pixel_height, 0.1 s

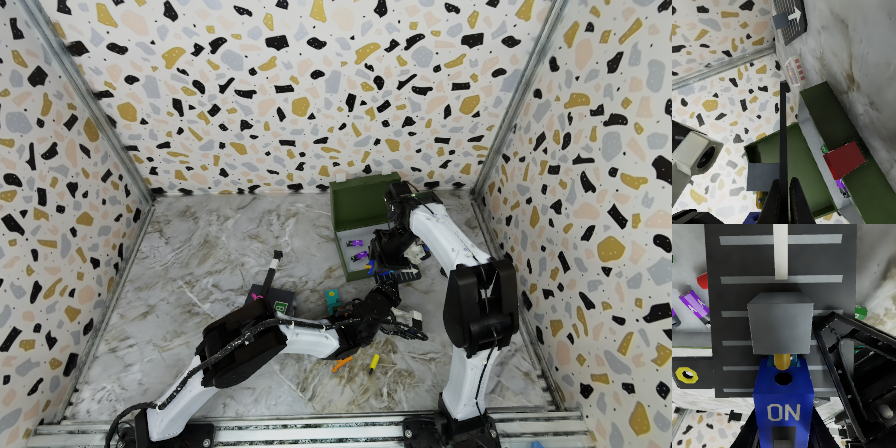R 101 735 474, -36 93 -1, 19 7 -98, 28. L 149 777 454, 51 21 84, -37 93 -2, 5. Camera 884, 0 77 64, 100 0 0

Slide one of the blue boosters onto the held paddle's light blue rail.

R379268138498500499489 L392283101499500502495
